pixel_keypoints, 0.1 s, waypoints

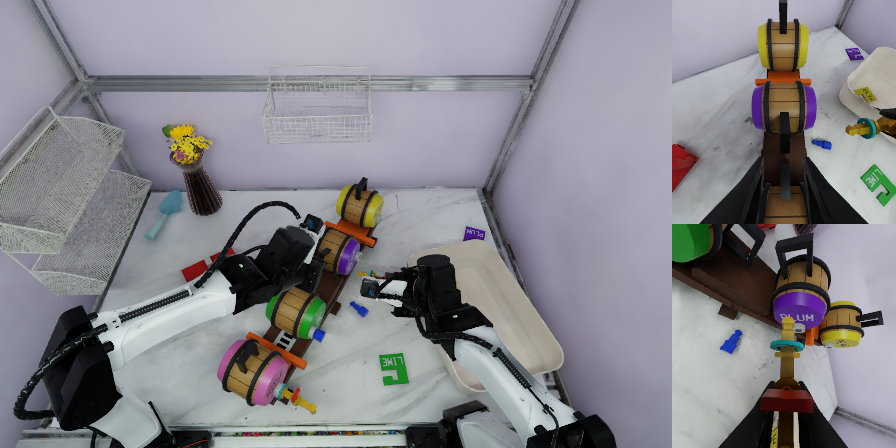R 122 130 839, -41 -17 90, 20 -97 -9, 19. L -52 86 822, 35 -7 94, 88 36 -30, 40. Camera 884, 0 -64 -77

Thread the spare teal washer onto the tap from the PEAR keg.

R581606546553574538555562537 L454573505490568505464551506
